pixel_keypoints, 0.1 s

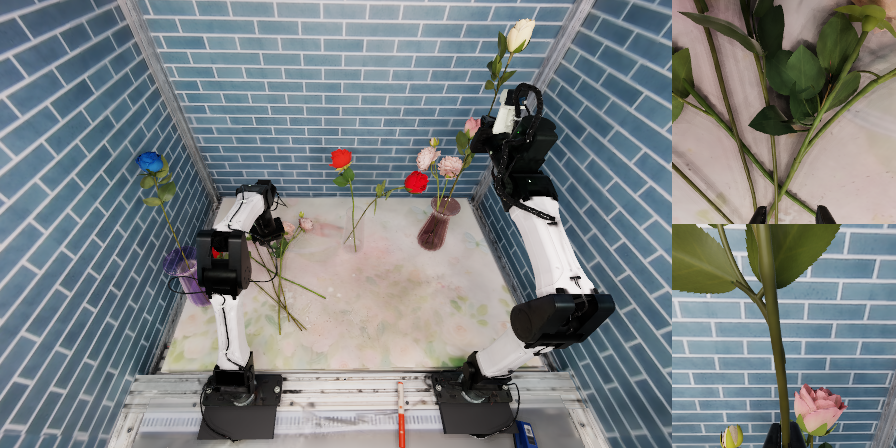R 379 -262 695, 2 -79 61, 100 0 -2, 4. L -221 69 952, 2 62 79, 92 -32 23, 26. Camera 876, 1 -65 -76

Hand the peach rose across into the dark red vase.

R665391501645347502652347502 L428503512439533507429539507
